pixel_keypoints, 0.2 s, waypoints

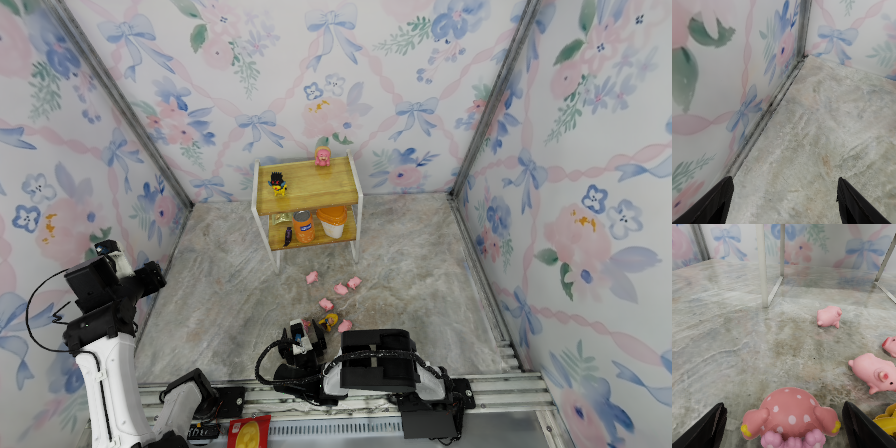R -109 313 841, -26 -56 79, 96 -24 15, 81. L -492 125 703, -34 -22 91, 90 -37 25, 77. Camera 892, -3 -62 -78

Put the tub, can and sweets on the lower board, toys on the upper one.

R472712503449662503481648503 L290605500326562500286586500
